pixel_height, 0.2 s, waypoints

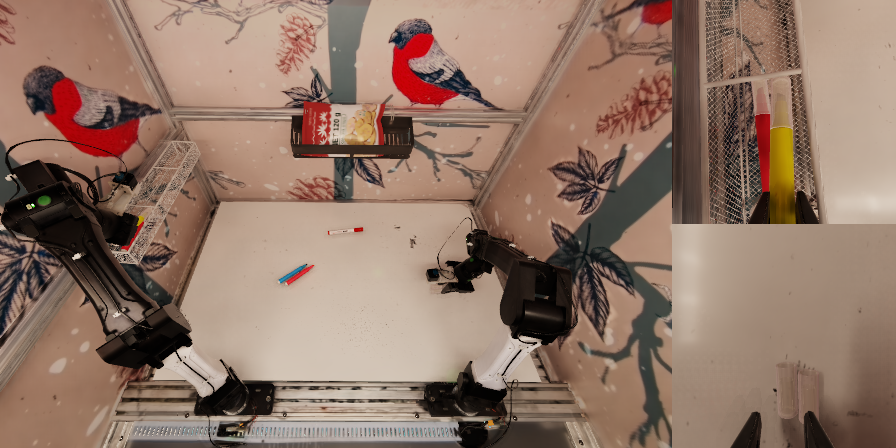R 366 833 415, -32 95 1, -9 -4 99, 27. L -480 500 393, -19 83 53, 95 28 -10, 14. Camera 874, 1 77 64, 100 -1 0

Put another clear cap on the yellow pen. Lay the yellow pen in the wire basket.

R443287041500500500501 L129231356508494482486
